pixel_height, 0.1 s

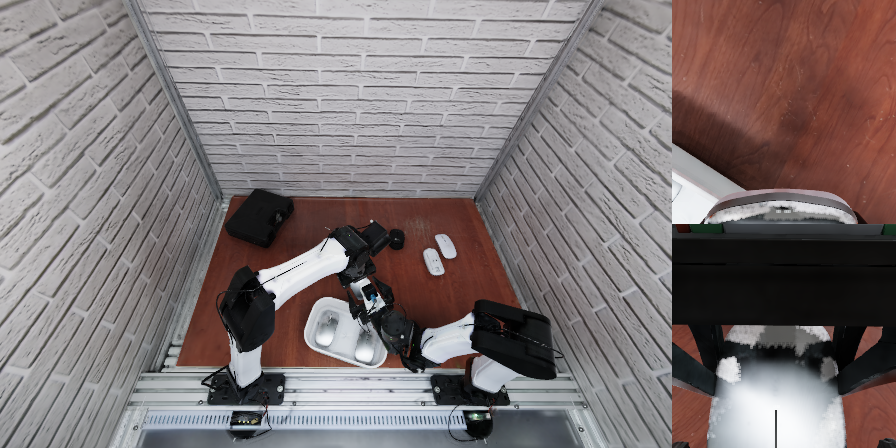R 95 743 357, -40 14 91, 88 -21 42, 84. L 71 723 389, 9 96 26, 88 -20 42, 56. Camera 882, 2 78 63, 100 -2 0

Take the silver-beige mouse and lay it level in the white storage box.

R364290135500500498499 L354272164501500498485
